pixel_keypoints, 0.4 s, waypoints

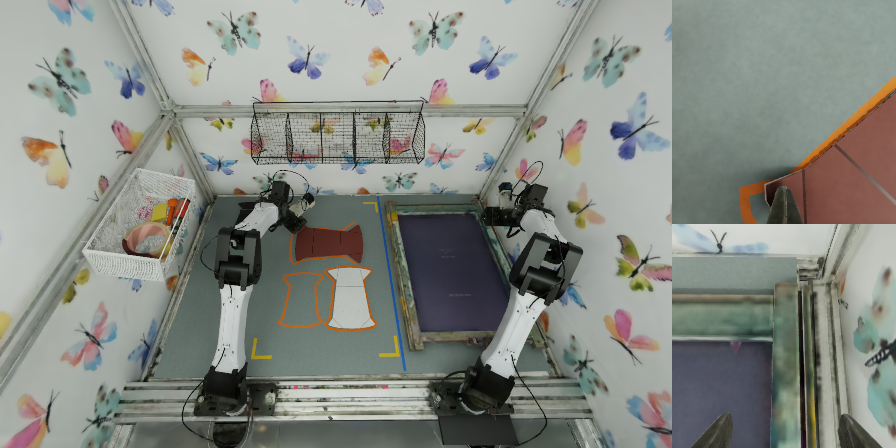R 574 -29 1034, -2 -5 100, 100 -1 2, 67. L -133 2 1077, 36 23 90, 68 60 -42, 0. Camera 870, 0 -63 -78

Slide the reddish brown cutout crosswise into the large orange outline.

R676489500645488500666488500 L449494514468508511465503511
